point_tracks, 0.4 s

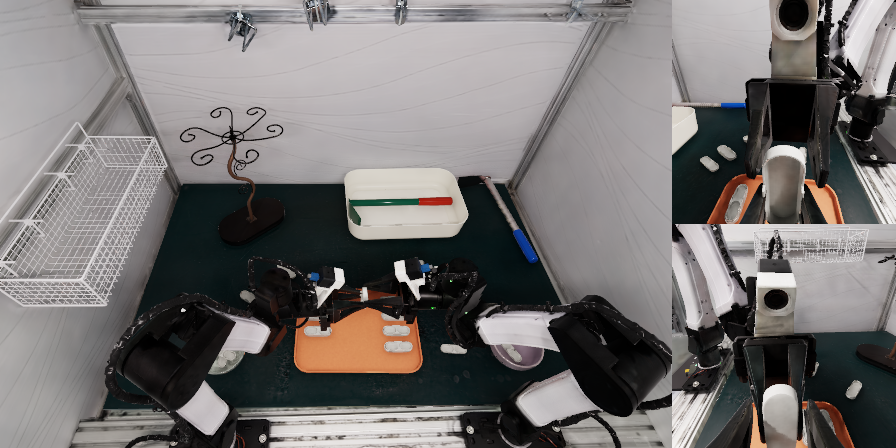R 71 148 738, -100 -1 1, 1 -75 66, 38. L 51 161 754, 100 -6 7, 9 76 -65, 23. Camera 865, 1 -65 -76
0: (427.7, 295.6, 0.737)
1: (370.7, 307.4, 0.719)
2: (369.3, 283.0, 0.757)
10: (303.6, 303.8, 0.746)
11: (361.5, 309.1, 0.740)
12: (358.8, 290.9, 0.768)

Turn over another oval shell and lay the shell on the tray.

0: (441.4, 296.0, 0.737)
1: (384.7, 308.0, 0.719)
2: (382.6, 283.0, 0.758)
10: (290.0, 305.5, 0.743)
11: (347.8, 310.0, 0.739)
12: (346.0, 293.9, 0.764)
